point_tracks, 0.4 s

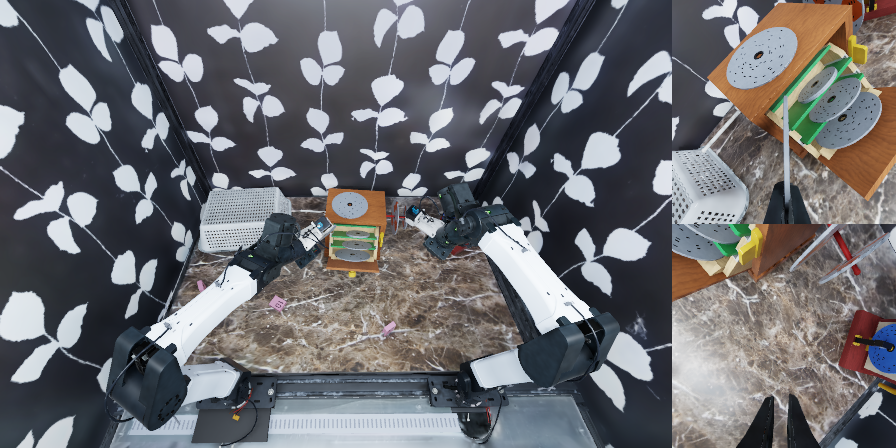R 264 56 765, -12 27 96, 66 -69 28, 12. L -61 43 775, 47 -18 86, 60 79 -16, 3. Camera 856, 1 -64 -77
0: (452.6, 234.3, 0.651)
1: (426.6, 248.2, 0.761)
2: (433.2, 240.0, 0.770)
10: (288.7, 250.5, 0.672)
11: (317.1, 242.4, 0.773)
12: (312.4, 236.0, 0.777)

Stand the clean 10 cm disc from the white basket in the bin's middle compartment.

0: (452.5, 234.3, 0.651)
1: (426.7, 248.1, 0.761)
2: (433.1, 240.1, 0.770)
10: (331.5, 253.5, 0.663)
11: (342.6, 249.7, 0.780)
12: (341.7, 242.8, 0.779)
